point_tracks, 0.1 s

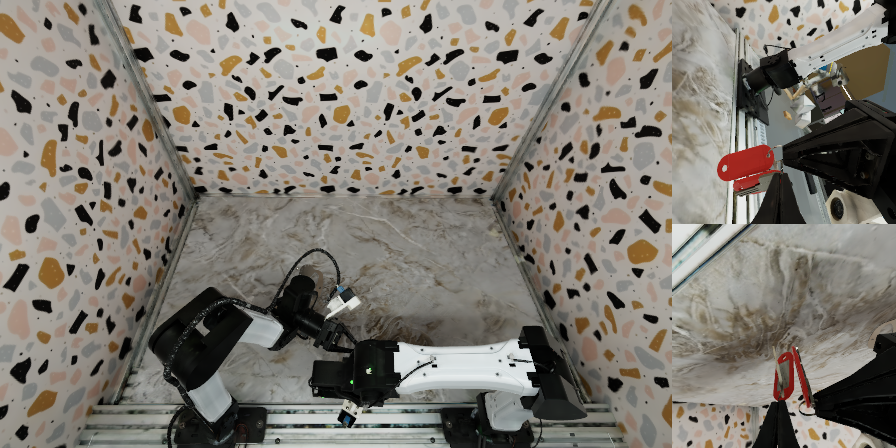R 79 303 707, 11 20 97, -86 -47 19, 2. L 49 285 731, 88 41 -24, -17 -22 -96, 2. Camera 875, 2 -64 -76
0: (372.1, 375.2, 0.590)
1: (376.3, 364.2, 0.705)
2: (367.6, 358.7, 0.709)
10: (312.1, 323.2, 0.760)
11: (356.9, 349.7, 0.720)
12: (357.9, 348.1, 0.741)

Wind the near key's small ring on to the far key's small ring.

0: (371.3, 374.0, 0.591)
1: (375.4, 360.4, 0.707)
2: (367.4, 355.5, 0.711)
10: (312.6, 324.6, 0.762)
11: (356.2, 352.9, 0.720)
12: (357.1, 351.9, 0.738)
